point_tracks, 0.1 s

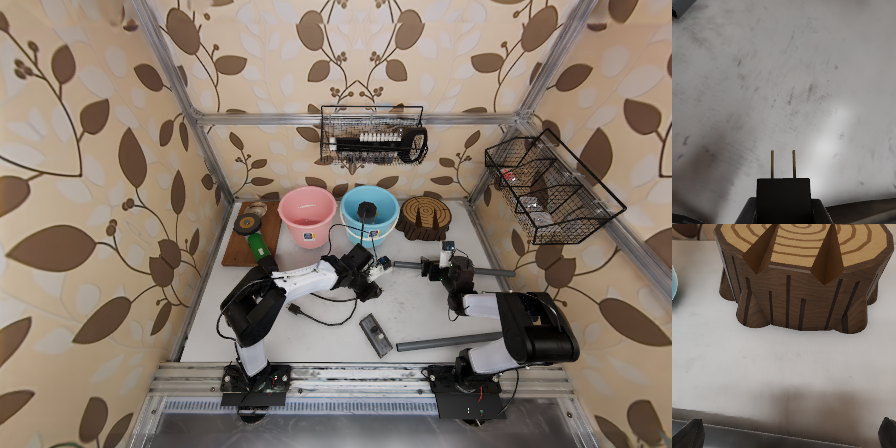R 369 131 943, -1 -40 92, 100 -3 0, 93. L 126 224 850, 58 47 66, 42 52 -74, 25. Camera 888, -1 -63 -77
0: (449.8, 278.9, 0.833)
1: (420.7, 260.0, 0.943)
2: (451.5, 259.1, 0.943)
10: (354.8, 279.5, 0.771)
11: (377.8, 296.5, 0.833)
12: (370.5, 286.7, 0.867)

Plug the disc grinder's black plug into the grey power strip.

0: (449.8, 278.9, 0.833)
1: (420.7, 259.9, 0.943)
2: (451.5, 259.0, 0.943)
10: (352.1, 281.6, 0.747)
11: (370.7, 299.0, 0.820)
12: (366.3, 295.7, 0.834)
